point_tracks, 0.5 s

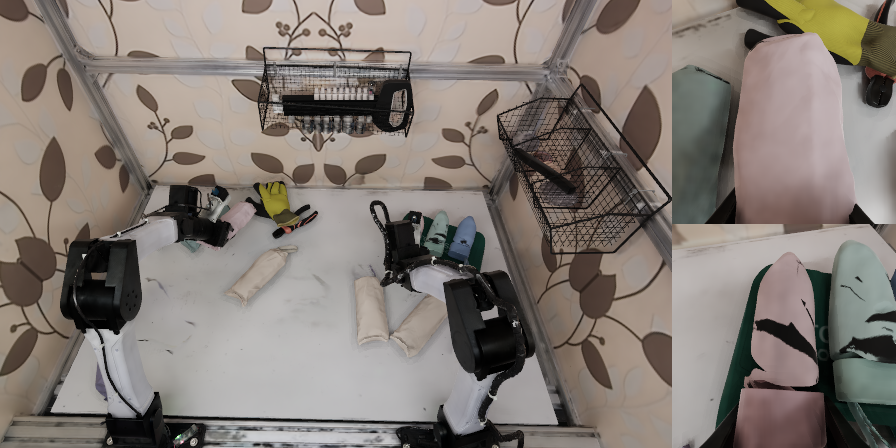R 193 73 1000, 24 -12 96, 95 22 -21, 49. L -312 18 1048, 29 7 95, 90 33 -30, 50. Camera 885, 0 -64 -77
0: (405.5, 261.2, 0.885)
1: (395.6, 248.2, 1.008)
2: (421.4, 254.4, 0.993)
10: (196.4, 227.9, 0.934)
11: (234.5, 234.8, 1.038)
12: (214.1, 226.5, 1.059)

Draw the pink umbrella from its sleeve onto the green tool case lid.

0: (404.1, 260.1, 0.893)
1: (403.5, 245.4, 1.009)
2: (413.3, 247.9, 1.003)
10: (201.9, 235.9, 0.966)
11: (236.1, 242.5, 1.072)
12: (218.1, 235.0, 1.090)
